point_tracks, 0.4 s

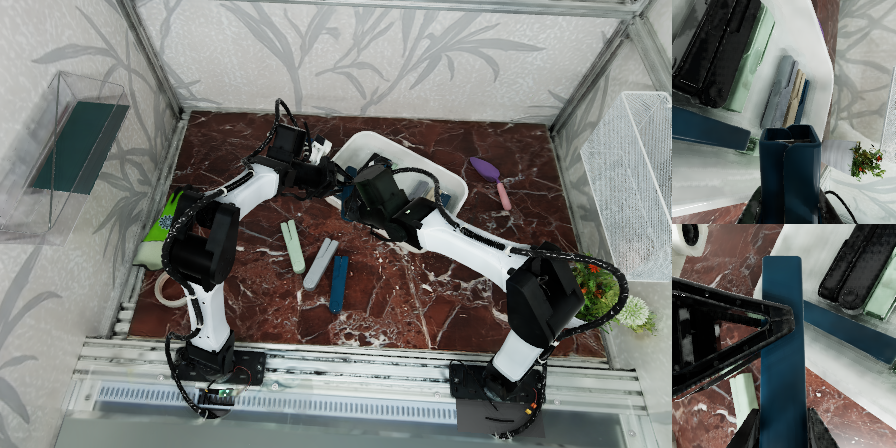R 40 -44 940, -40 -17 90, 86 27 44, 26. L 27 -95 978, 85 12 52, 52 -39 -76, 29. Camera 950, 1 -47 -88
0: (378.8, 212.4, 0.832)
1: (344.8, 201.9, 0.930)
2: (361.2, 207.7, 0.950)
10: (303.1, 175.4, 0.915)
11: (352.9, 179.7, 0.959)
12: (341.9, 189.1, 0.997)

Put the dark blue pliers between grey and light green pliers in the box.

0: (379.1, 211.3, 0.833)
1: (347.6, 201.4, 0.934)
2: (359.9, 205.8, 0.948)
10: (302.7, 176.1, 0.911)
11: (355.7, 179.0, 0.945)
12: (339.6, 193.1, 0.999)
